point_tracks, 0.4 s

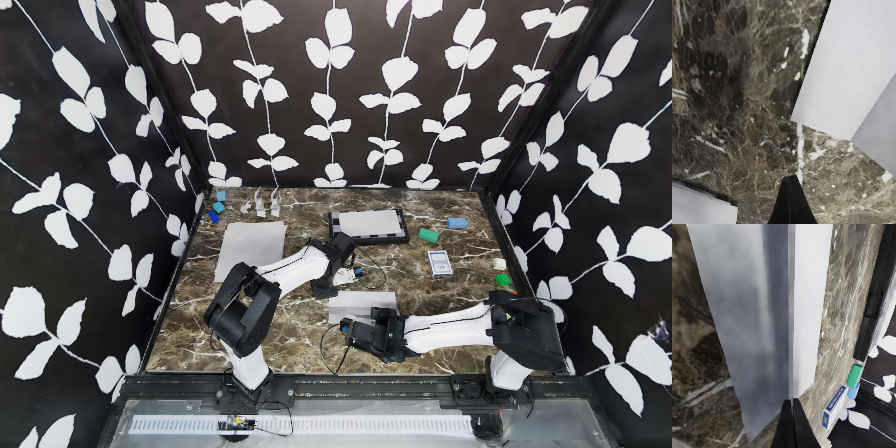R 129 265 871, 3 -13 99, 3 -99 -14, 1. L -45 192 901, -11 47 88, 23 87 -43, 0. Camera 885, 2 -62 -79
0: (385.6, 335.5, 0.752)
1: (379.9, 318.1, 0.872)
2: (380.3, 311.3, 0.869)
10: (324.0, 275.2, 0.796)
11: (321.8, 290.9, 0.897)
12: (320.4, 284.5, 0.906)

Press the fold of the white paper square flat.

0: (402.2, 326.5, 0.720)
1: (393.3, 309.2, 0.840)
2: (393.6, 302.5, 0.837)
10: (303.2, 276.0, 0.779)
11: (303.9, 289.6, 0.885)
12: (302.0, 278.5, 0.896)
